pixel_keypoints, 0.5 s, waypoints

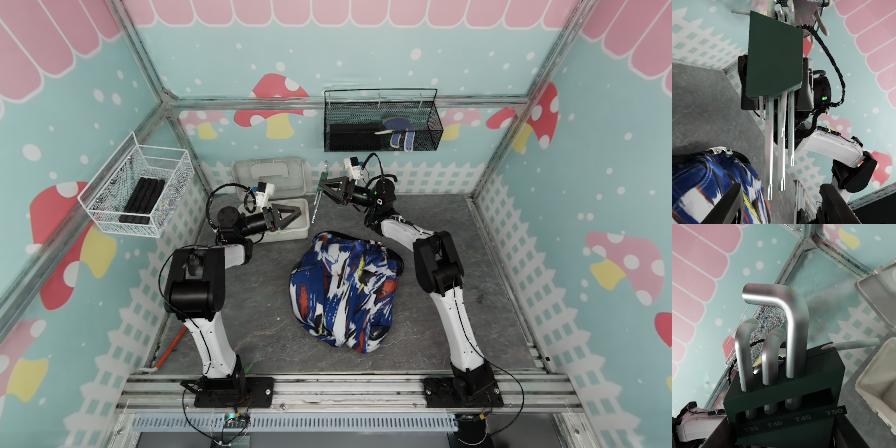R -38 -117 862, -97 -25 -9, -12 11 99, 50. L -121 -34 835, 95 -28 14, 11 -12 -99, 50. Camera 881, 1 -62 -78

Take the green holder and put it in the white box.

R525458500488442524487446477 L437494509475472516474478505
